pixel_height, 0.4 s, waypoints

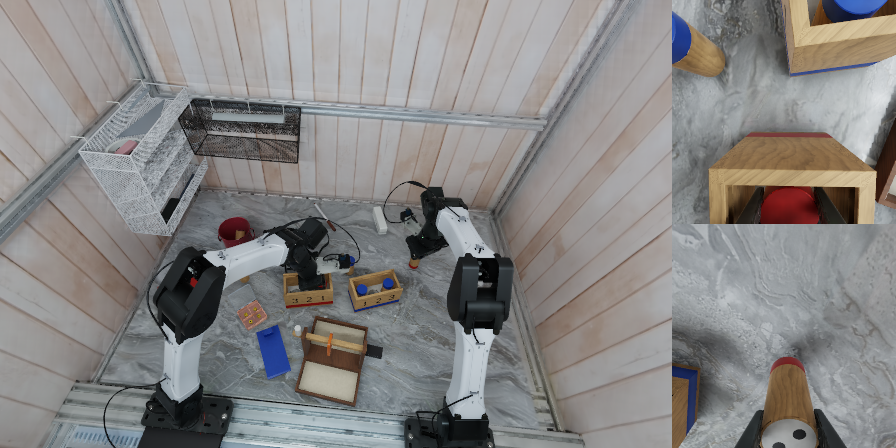R 261 792 545, -6 99 13, 90 -1 44, 29. L -29 812 454, 36 93 5, 13 0 -99, 30. Camera 880, 1 77 64, 100 -2 0

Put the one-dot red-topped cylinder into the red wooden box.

R418254088500500500490 L321277105500499500515
